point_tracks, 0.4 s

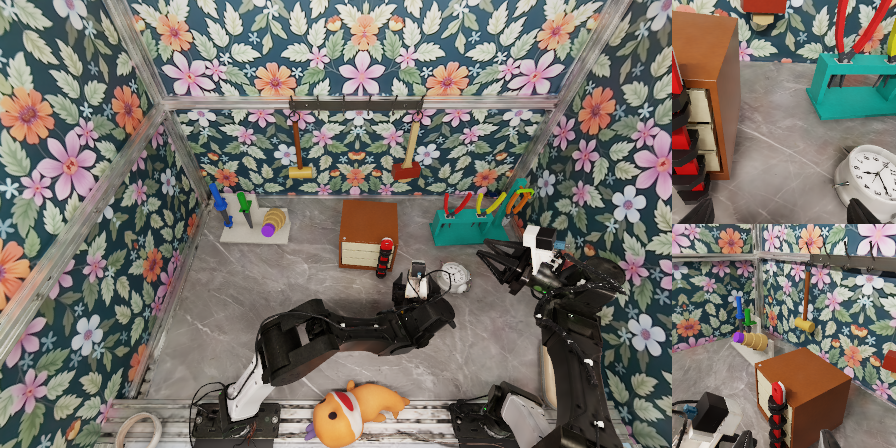R 323 55 673, -78 -47 40, 62 -62 48, 33. L 213 147 849, 20 -56 81, 98 6 -20, 69. Camera 889, -1 -64 -77
0: (546.6, 280.3, 0.625)
1: (482.5, 258.1, 0.661)
2: (492.0, 241.8, 0.686)
10: (415.6, 313.7, 0.752)
11: (432.6, 280.1, 0.840)
12: (398.5, 277.1, 0.858)

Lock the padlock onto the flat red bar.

0: (548.2, 278.7, 0.621)
1: (483.5, 256.4, 0.656)
2: (493.0, 240.3, 0.682)
10: (434.2, 328.6, 0.736)
11: (443.2, 302.1, 0.847)
12: (406.1, 303.5, 0.857)
